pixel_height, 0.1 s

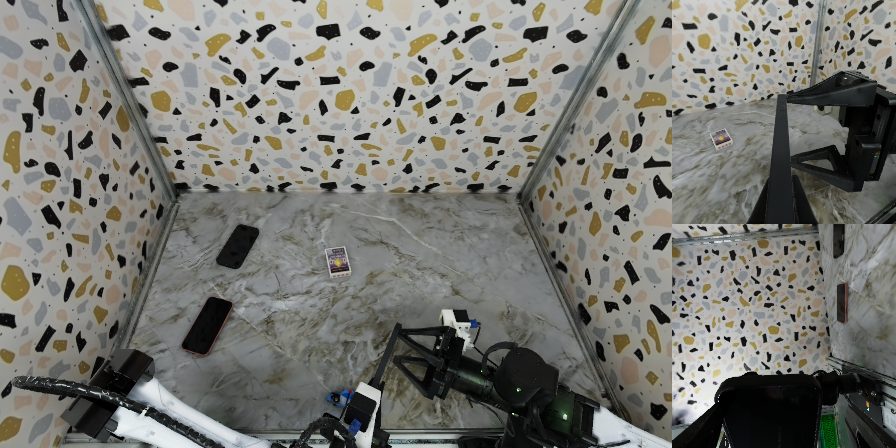R 125 626 257, -90 8 44, 3 99 -11, 86. L 69 609 186, 43 6 90, 90 -3 -43, 9. Camera 889, 1 76 65, 100 -1 0

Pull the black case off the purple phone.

R402348264501500502501 L375390277499502502491
